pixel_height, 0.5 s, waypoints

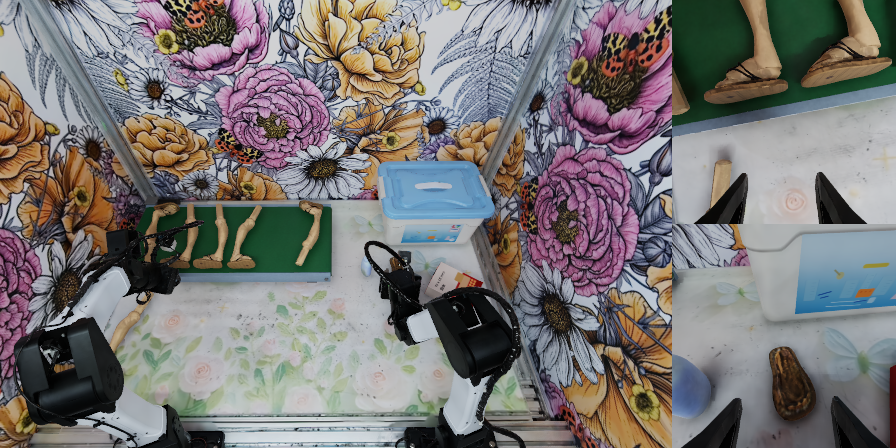R 182 847 530, 11 42 90, 99 0 -11, 63. L -456 789 476, 1 88 48, 98 9 -18, 49. Camera 901, 0 76 65, 100 0 0

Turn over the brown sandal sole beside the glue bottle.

R400271063502503500501 L120324093506507510499
